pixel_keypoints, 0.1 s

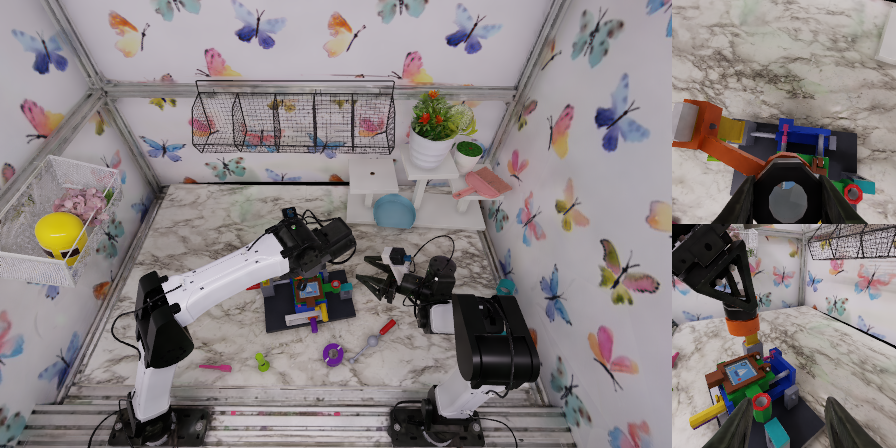R 74 112 830, -91 -29 30, 41 -70 58, 52. L -93 83 796, -23 7 97, 95 -22 24, 46. Camera 881, 1 -63 -77

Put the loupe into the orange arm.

R577592500525582502534553497 L464554500482549494457548514
